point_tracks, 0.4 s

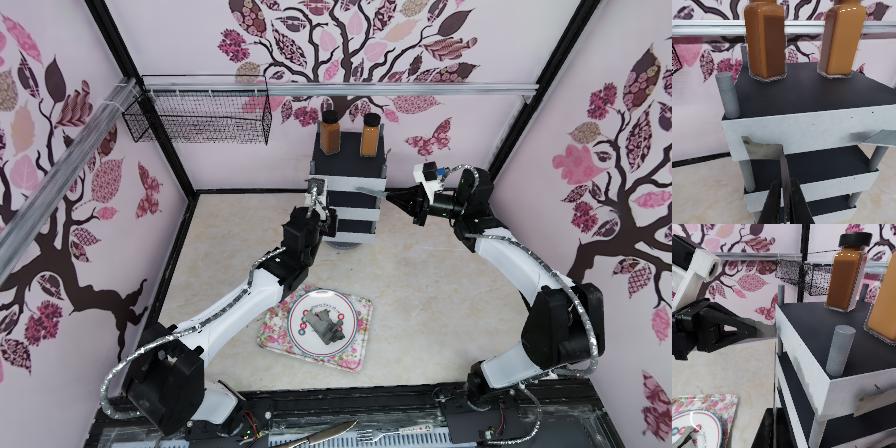R 139 -66 750, -96 -18 20, 27 -76 60, 2. L -30 -59 753, 22 -68 70, 97 19 -12, 6. Camera 870, 2 -63 -78
0: (442.2, 205.5, 0.726)
1: (391.4, 200.6, 0.744)
2: (392.7, 194.4, 0.757)
10: (310.2, 234.3, 0.669)
11: (329.0, 201.3, 0.751)
12: (318.8, 199.4, 0.755)

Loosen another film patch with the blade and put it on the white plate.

0: (471.7, 210.0, 0.720)
1: (419.6, 205.5, 0.737)
2: (420.3, 199.8, 0.750)
10: (304.5, 250.4, 0.641)
11: (325.4, 220.8, 0.734)
12: (317.6, 218.7, 0.737)
